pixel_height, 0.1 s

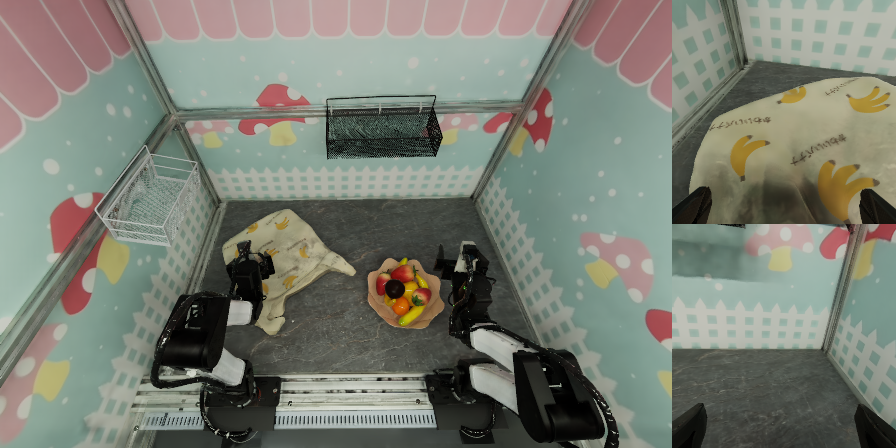R 365 704 471, 17 0 98, 98 -10 -17, 94. L -297 802 507, -29 33 90, 95 4 30, 94. Camera 903, -1 77 63, 100 1 0

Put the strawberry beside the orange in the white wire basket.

R459250198497499500500 L252258103499502501500
